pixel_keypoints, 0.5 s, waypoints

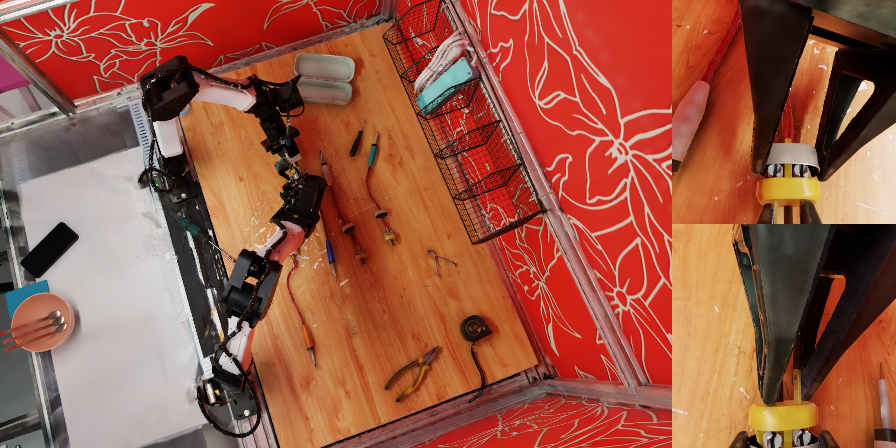R -106 -133 1443, -18 -62 76, 86 -47 -18, 34. L -123 -169 1445, 37 78 50, -86 49 -15, 14. Camera 1400, 1 -26 -97

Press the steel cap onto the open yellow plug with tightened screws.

R465455508449419499462406500 L438355500452414499460408498
